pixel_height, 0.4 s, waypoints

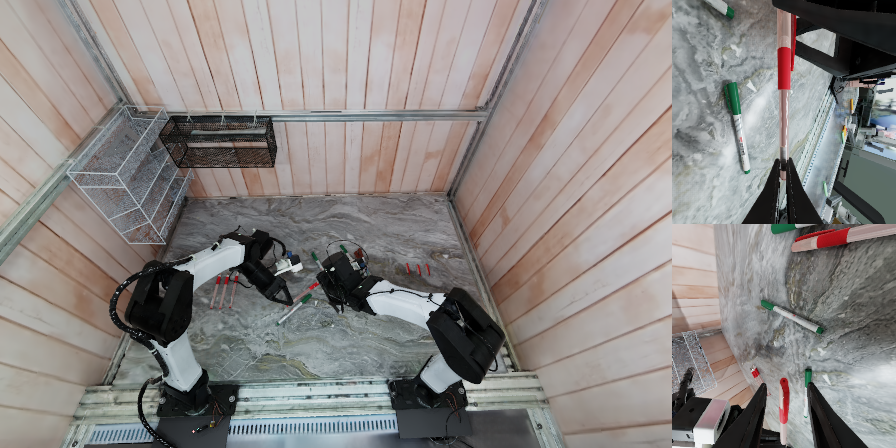R -39 799 421, -46 72 53, 46 70 -55, 42. L -141 797 351, 63 69 -36, 46 -71 -54, 8. Camera 889, 0 78 63, 100 0 0

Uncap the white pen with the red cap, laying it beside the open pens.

R325279091499500500458 L288302092500500500492
